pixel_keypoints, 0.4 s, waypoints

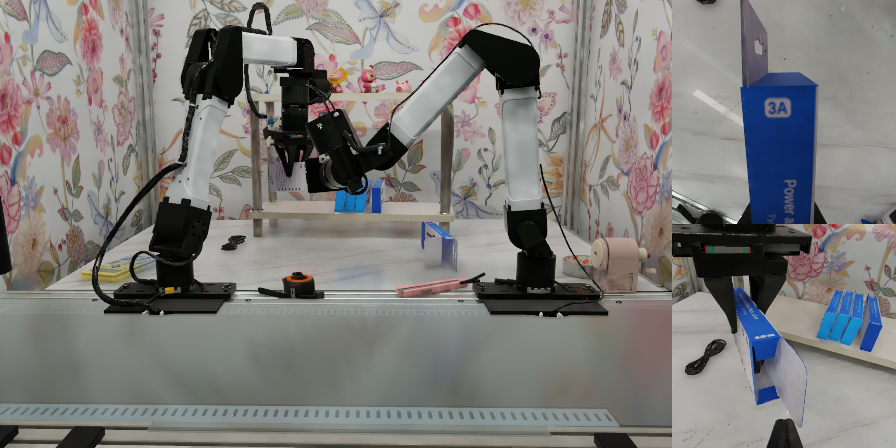R -20 -95 1283, -21 -1 98, 97 -10 21, 0. L -91 -113 1395, -3 97 23, 82 -11 56, 21. Camera 333, -1 -98 -19

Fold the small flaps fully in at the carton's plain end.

R503419500485426499495424499 L459338500465421499451423502
